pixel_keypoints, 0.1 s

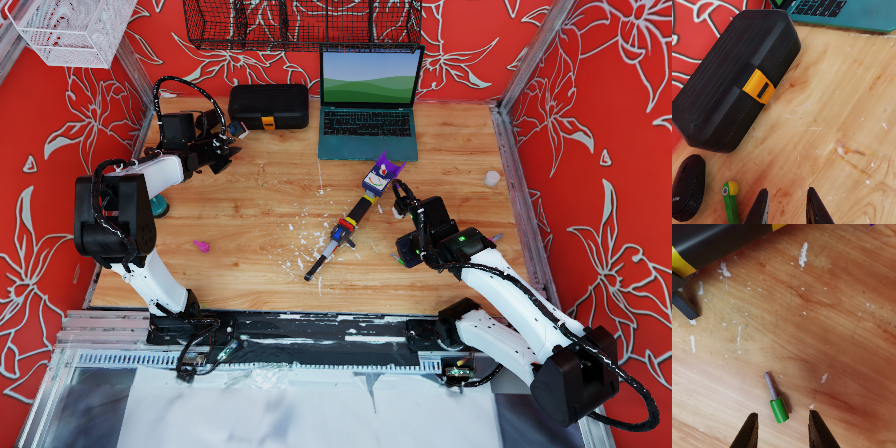R 170 50 859, -21 2 98, 90 -39 20, 30. L -276 -211 963, 43 -34 84, 54 84 7, 25. Camera 869, 1 -46 -89

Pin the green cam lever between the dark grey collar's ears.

R599539506565546501577532503 L361391524395392526387377531
